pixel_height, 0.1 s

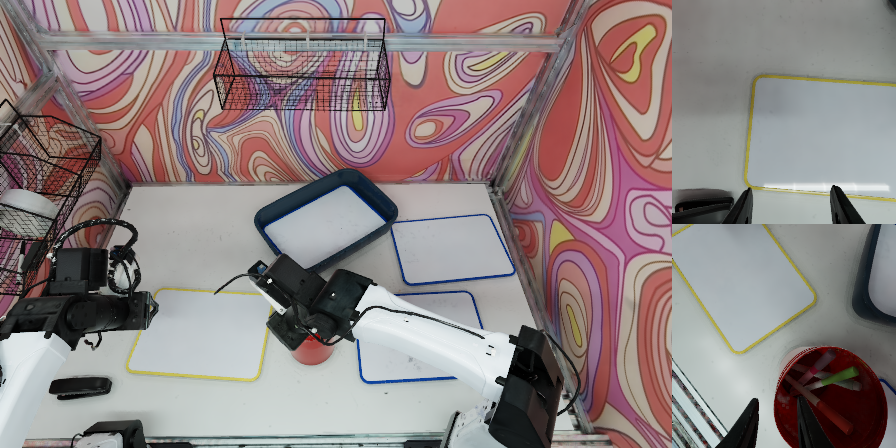R -93 678 324, -39 86 33, 64 -1 77, 29. L -386 696 355, -1 87 49, 100 0 2, 52. Camera 868, 0 77 63, 100 0 0

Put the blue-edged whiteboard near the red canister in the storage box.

R298309214502493495501 L139310172500500500501
